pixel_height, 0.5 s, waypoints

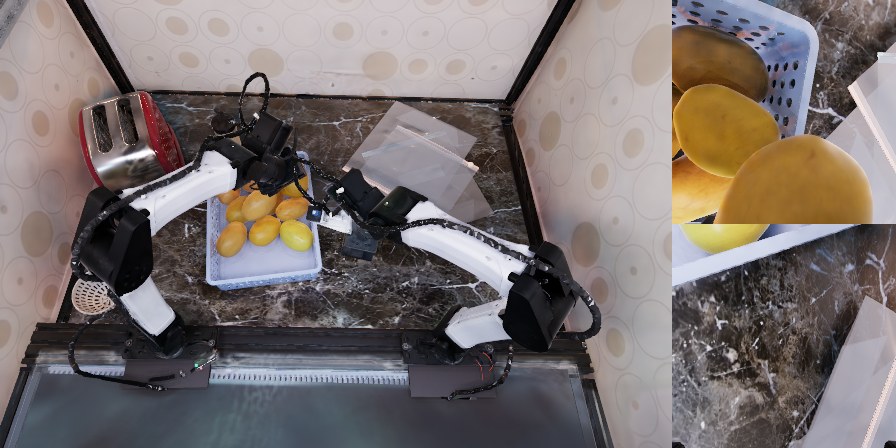R 57 793 408, -14 90 40, 19 -37 91, 87. L -89 790 539, 32 84 44, 84 -46 28, 56. Camera 940, 1 89 46, 100 -2 0

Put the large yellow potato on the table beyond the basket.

R311229133488504480507 L289122149520515521459
